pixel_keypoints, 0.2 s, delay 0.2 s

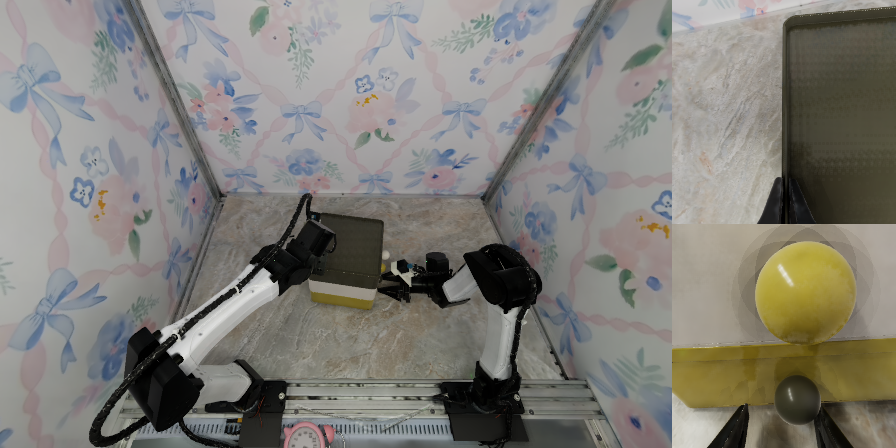R 153 197 918, -96 4 29, 17 -73 66, 46. L -72 80 757, 2 -6 100, 98 19 -1, 5. Camera 859, 1 -64 -77

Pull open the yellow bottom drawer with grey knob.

R578584501540593507541571498 L468557501477546501471544501
